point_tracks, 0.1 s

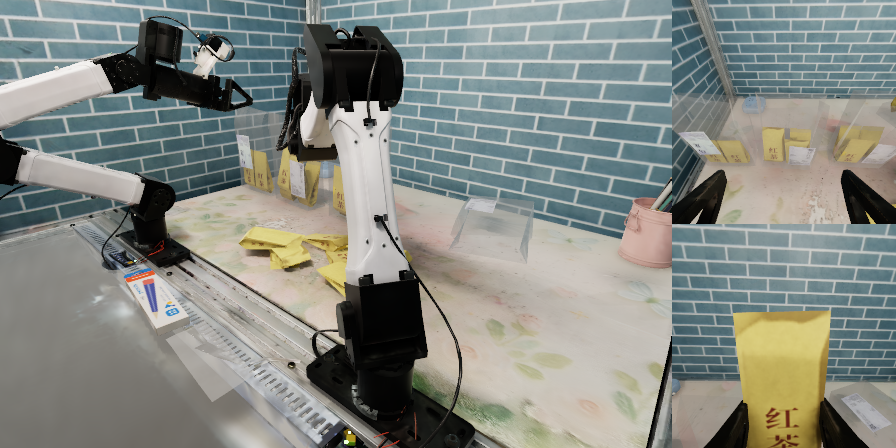R 64 -237 862, 69 -35 63, 72 23 -66, 50. L -226 -281 894, 65 -3 76, 74 26 -63, 88. Camera 377, 0 -92 -39
0: (326.3, 125.3, 0.786)
1: (353.4, 113.9, 0.885)
2: (378.3, 115.4, 0.838)
10: (185.4, 86.7, 0.803)
11: (250.0, 101.0, 0.860)
12: (222.2, 97.8, 0.928)

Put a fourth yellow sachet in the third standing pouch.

0: (326.5, 121.7, 0.782)
1: (355.7, 109.4, 0.875)
2: (376.7, 111.3, 0.837)
10: (185.4, 86.8, 0.803)
11: (250.0, 101.0, 0.860)
12: (222.2, 97.9, 0.928)
